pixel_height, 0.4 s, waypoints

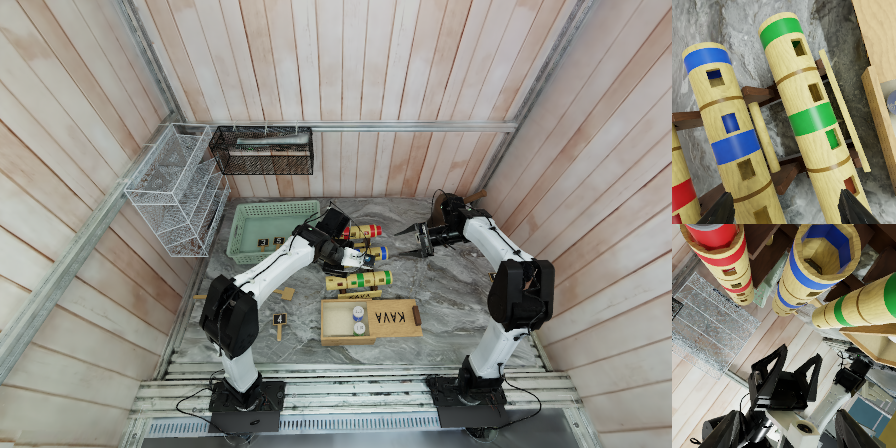R 200 697 491, -91 42 4, 23 58 -78, 58. L 38 737 445, 45 87 21, -24 34 -91, 62. Camera 904, 0 77 63, 100 0 0

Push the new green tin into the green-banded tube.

R391253209477499495501 L352283168492521504499
